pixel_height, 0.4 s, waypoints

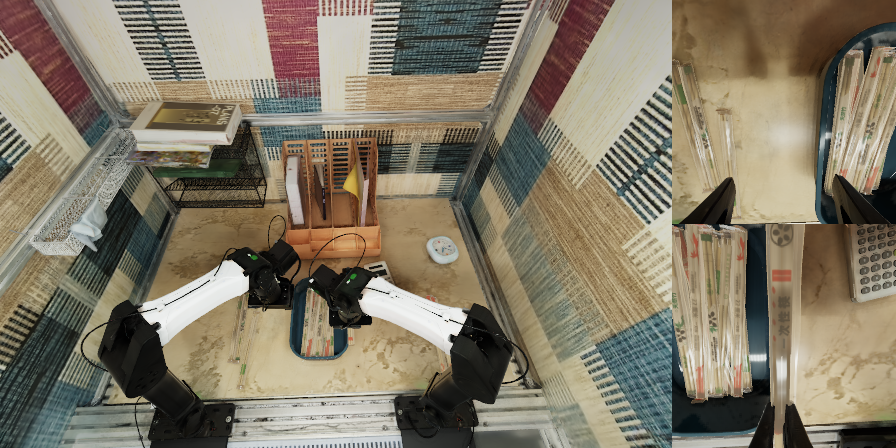R 28 791 316, 2 99 17, 100 -2 1, 9. L -176 792 364, 1 99 13, 100 -1 -1, 69. Camera 915, -1 77 63, 100 1 0

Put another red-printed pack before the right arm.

R410327109499496502491 L319301114497498502502
